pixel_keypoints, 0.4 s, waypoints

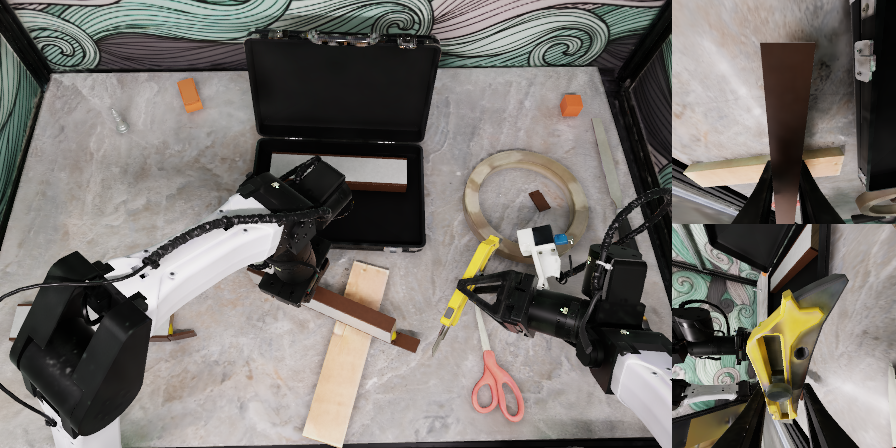R 189 93 764, -81 -20 55, 45 37 81, 36. L -46 97 818, 10 48 87, 44 -81 39, 22. Camera 840, 0 -45 -89

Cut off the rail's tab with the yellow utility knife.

R712610507620576498622581463 L456546504472589498465605509
